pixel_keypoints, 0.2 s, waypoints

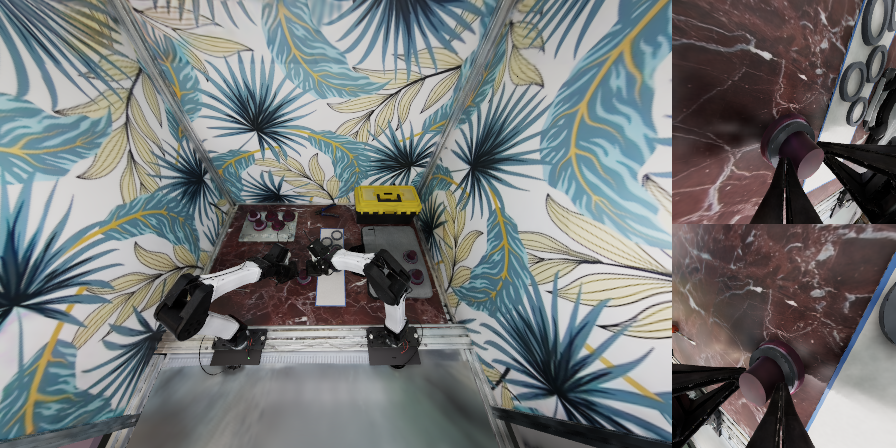R -124 231 894, -52 47 71, 84 14 52, 0. L -182 237 884, 43 37 83, 85 -47 -23, 0. Camera 888, 2 -62 -79

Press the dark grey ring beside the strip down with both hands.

R485562501471572501475573501 L445569509464573509461576509
